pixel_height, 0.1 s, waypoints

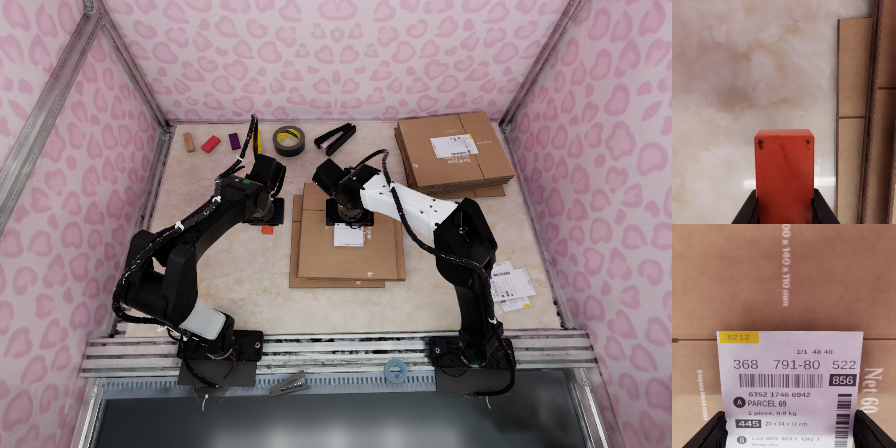R 47 857 478, 1 97 25, 100 -1 -1, 74. L -167 843 475, -1 95 32, 100 1 -1, 29. Camera 941, 1 88 48, 100 -1 0

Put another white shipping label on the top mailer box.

R348219080500501500488 L268217097500501500483
